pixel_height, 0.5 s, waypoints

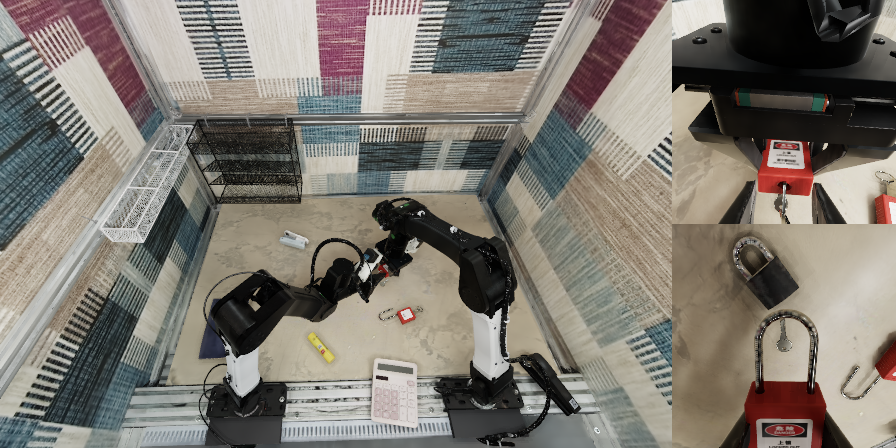R 152 790 460, -9 99 -8, 55 -2 -83, 39. L 117 771 438, 77 33 54, 59 -5 -81, 36. Camera 884, -1 77 63, 100 2 0

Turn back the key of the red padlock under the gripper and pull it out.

R388268094500500500486 L378272114500500500464
